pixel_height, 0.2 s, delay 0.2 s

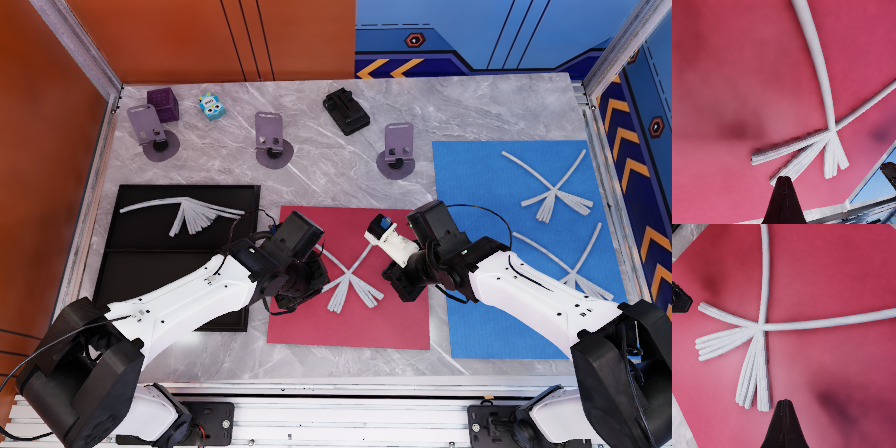R 80 811 243, -50 85 14, 62 24 75, 0. L -54 813 223, 36 93 11, 84 -37 40, 0. Camera 863, -2 92 40, 100 2 0

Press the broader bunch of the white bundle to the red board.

R386274046501499503500 L323286046505503495500
